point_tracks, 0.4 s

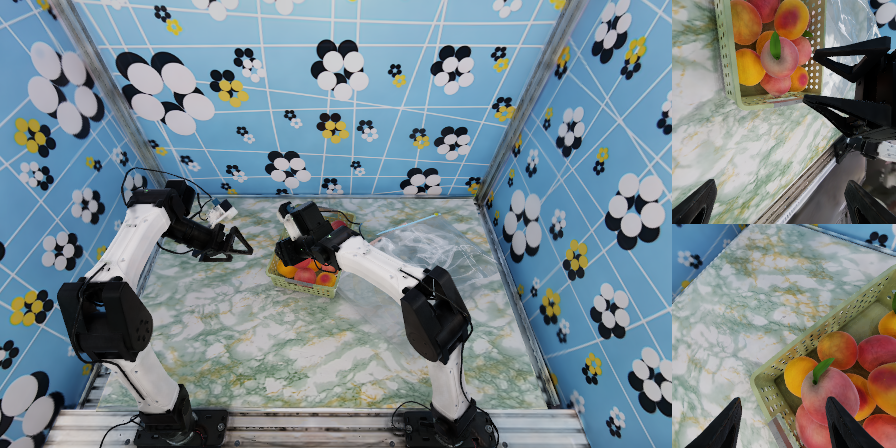R -129 65 889, -57 11 82, 75 -35 57, 59. L -245 74 822, 67 43 60, 73 -25 -64, 92. Camera 904, 0 -63 -77
0: (310.6, 245.7, 0.791)
1: (275.5, 254.0, 0.866)
2: (300.0, 242.4, 0.911)
10: (192.4, 234.0, 0.750)
11: (250.1, 249.4, 0.787)
12: (225.9, 258.0, 0.858)

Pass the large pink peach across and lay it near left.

0: (305.8, 238.8, 0.815)
1: (282.7, 254.1, 0.915)
2: (322.3, 249.4, 0.937)
10: (192.4, 234.0, 0.750)
11: (250.1, 249.3, 0.787)
12: (225.9, 258.0, 0.858)
